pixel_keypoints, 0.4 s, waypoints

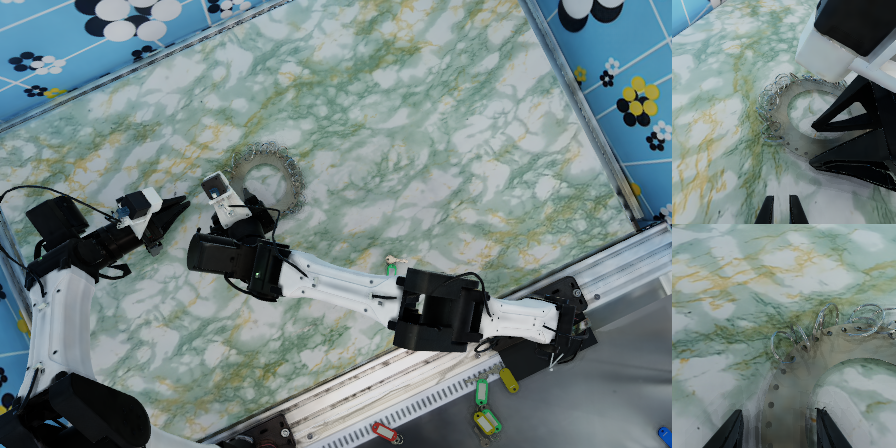R -188 -45 795, -33 -62 71, 89 -46 1, 40. L -277 -36 748, 74 -52 43, 60 80 -7, 8. Camera 815, 0 -4 -100

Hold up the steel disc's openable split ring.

R415524515391473514416455514 L282524500352481500341459500
